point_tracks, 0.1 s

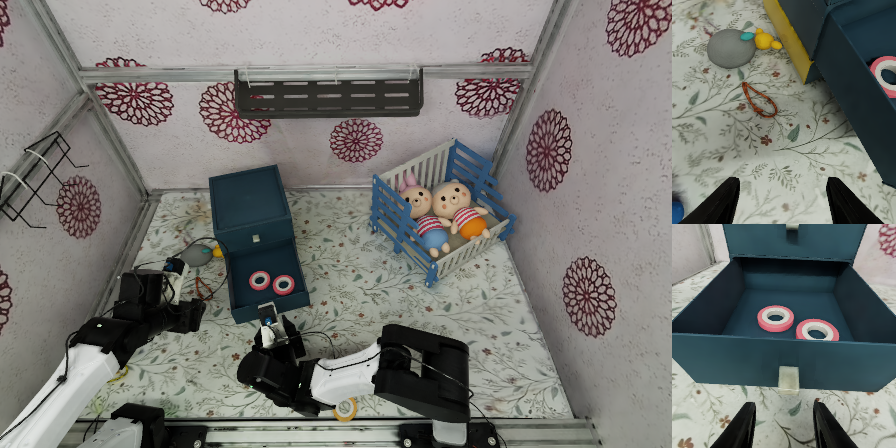R -140 226 827, -28 -46 84, 95 -26 17, 42. L -338 188 830, 10 2 99, 99 11 -10, 64. Camera 884, -1 -64 -76
0: (282.3, 365.6, 0.726)
1: (260.9, 328.1, 0.822)
2: (287.5, 319.6, 0.832)
10: (156.5, 319.0, 0.711)
11: (205.0, 308.8, 0.826)
12: (170.2, 304.0, 0.834)

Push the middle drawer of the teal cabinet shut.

0: (282.8, 364.7, 0.724)
1: (262.6, 324.9, 0.819)
2: (289.1, 317.6, 0.828)
10: (156.5, 319.1, 0.711)
11: (204.8, 308.8, 0.826)
12: (170.4, 304.0, 0.834)
